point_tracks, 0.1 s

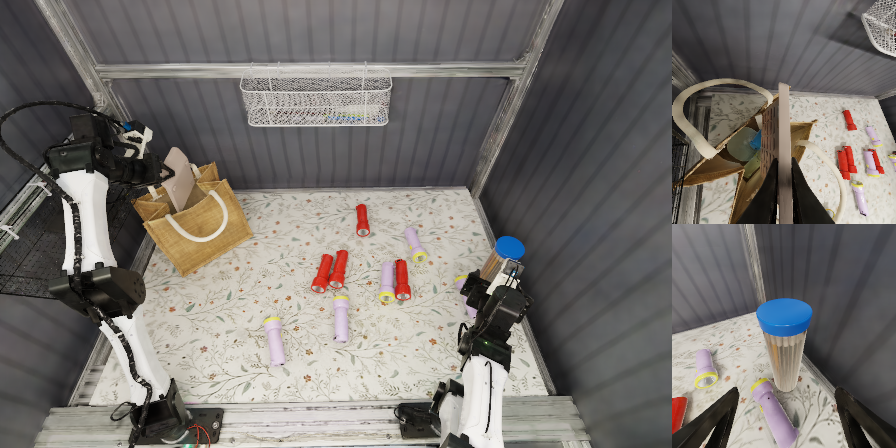R 393 143 794, 47 -43 77, 87 38 -32, 90. L -429 -128 828, 31 -7 95, 94 -13 -31, 10. Camera 872, -1 -64 -77
0: (491.8, 314.2, 0.702)
1: (474.3, 272.8, 0.812)
2: (520.9, 292.5, 0.776)
10: (124.0, 169.6, 0.714)
11: (172.3, 172.6, 0.823)
12: (163.0, 174.7, 0.833)

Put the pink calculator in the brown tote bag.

0: (494.6, 303.9, 0.715)
1: (476.9, 264.3, 0.825)
2: (523.1, 283.4, 0.789)
10: (124.0, 169.6, 0.714)
11: (178.5, 171.2, 0.817)
12: (157.0, 176.2, 0.839)
